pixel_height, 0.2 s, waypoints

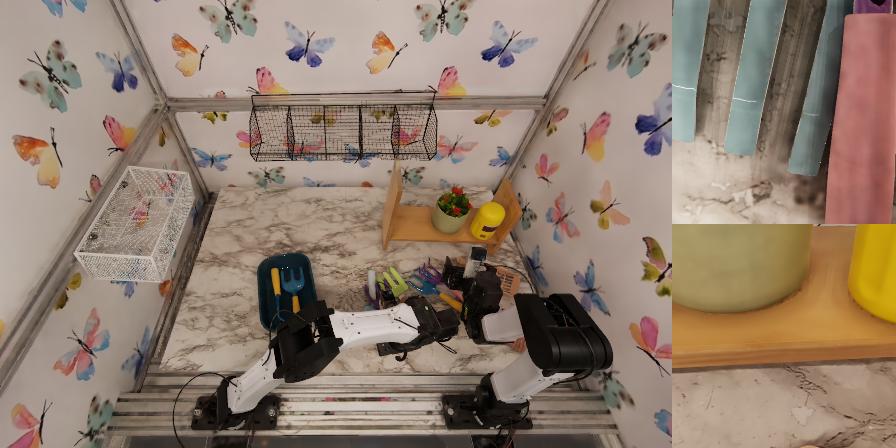R 376 797 481, 13 28 95, 99 -3 -12, 93. L 136 838 264, -15 96 21, 97 11 20, 56. Camera 894, 0 79 62, 100 1 0

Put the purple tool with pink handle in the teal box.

L394341033503499488501
